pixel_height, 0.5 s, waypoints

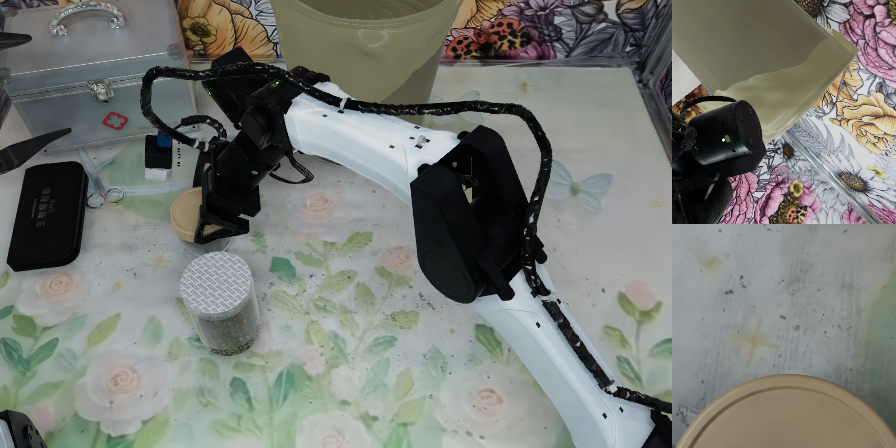R -175 631 473, -62 78 -10, -15 1 99, 82. L -305 413 469, 68 28 68, -33 -71 62, 94. Camera 704, 1 81 58, 100 -1 0

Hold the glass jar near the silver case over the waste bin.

R203191107501506506479 L038088291500500500500
